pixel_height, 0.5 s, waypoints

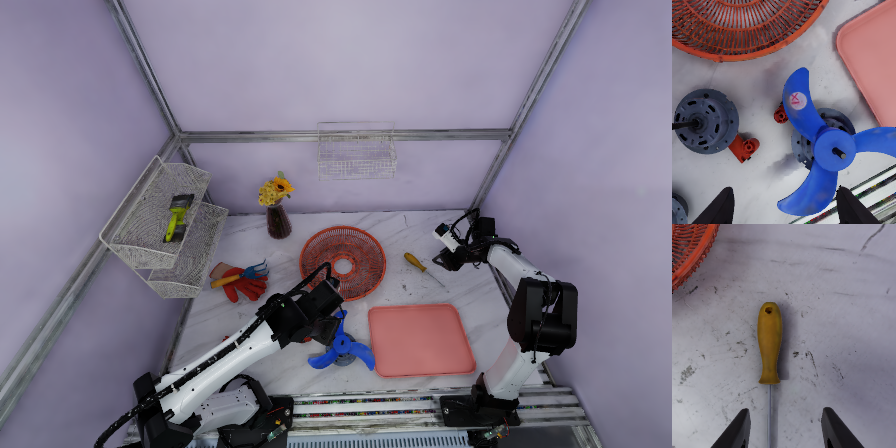R 364 803 551, -42 79 44, 74 1 67, 47. L -38 724 285, 19 92 35, 88 0 -47, 63. Camera 906, 0 75 66, 100 0 0

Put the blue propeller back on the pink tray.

R440257102500500500501 L337336142494506505501
